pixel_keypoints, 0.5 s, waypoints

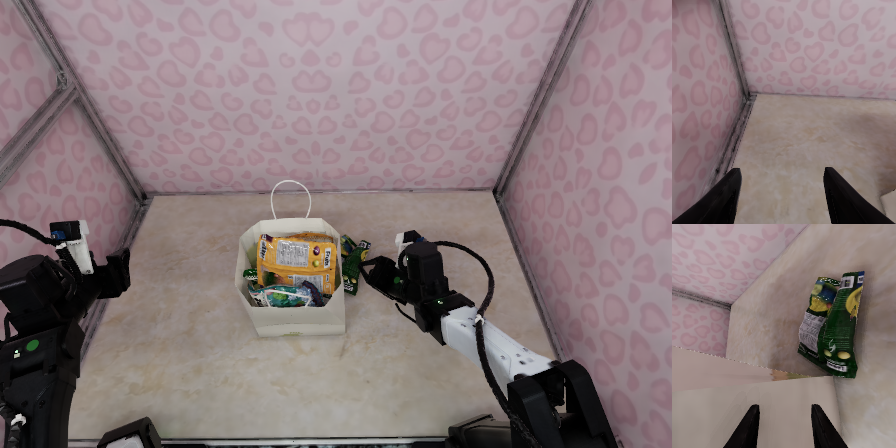R 73 104 851, -58 -18 79, 65 48 59, 37. L -432 60 712, -8 -49 87, 100 -8 5, 64. Camera 880, -1 -64 -77

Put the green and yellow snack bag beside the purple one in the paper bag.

R556641585526589589532619580 L240609500293545500252550500
